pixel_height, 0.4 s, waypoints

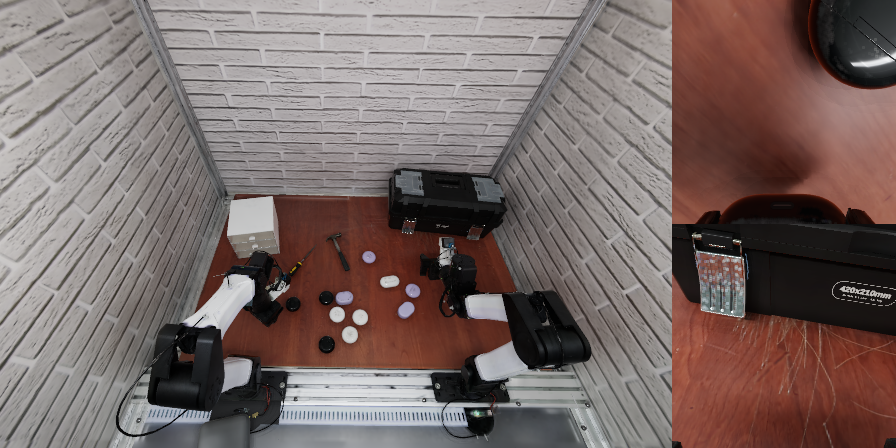R 364 798 505, -3 42 91, 100 -5 6, 88. L -204 836 308, 0 100 0, 81 0 -58, 55. Camera 877, 1 78 63, 100 -2 0

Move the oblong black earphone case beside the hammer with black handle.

L278298066498501500458
